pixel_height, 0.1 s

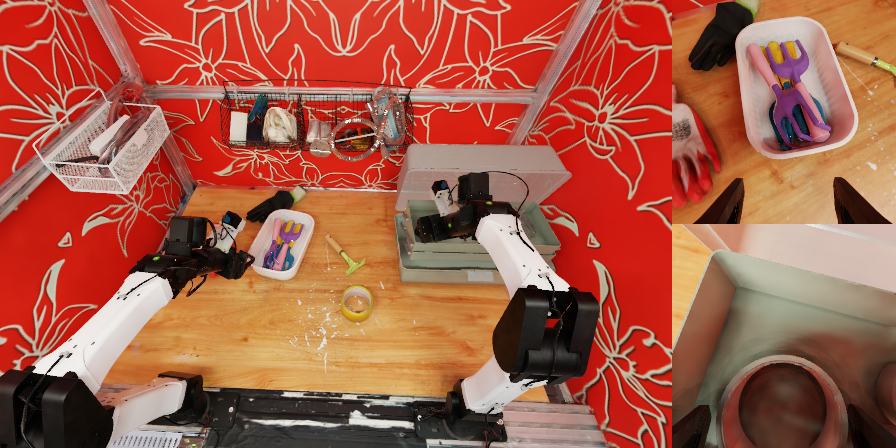R 269 620 511, -15 82 55, 97 1 24, 92. L -253 631 432, 32 72 61, 89 -1 -45, 60. Camera 794, 0 76 65, 100 1 0

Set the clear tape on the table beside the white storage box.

R434228171499503499501 L241255163500500500500
